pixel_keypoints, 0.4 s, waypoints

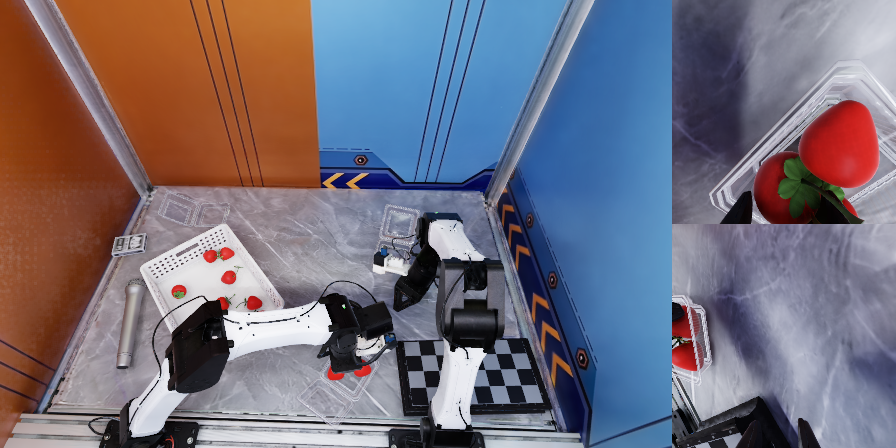R 158 198 925, -38 78 49, 50 -27 82, 22. L 22 314 883, 5 57 82, 14 81 -57, 43. Camera 920, -1 -64 -77

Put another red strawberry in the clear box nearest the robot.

R588567500560625500567614500 L502648416506696426505659425
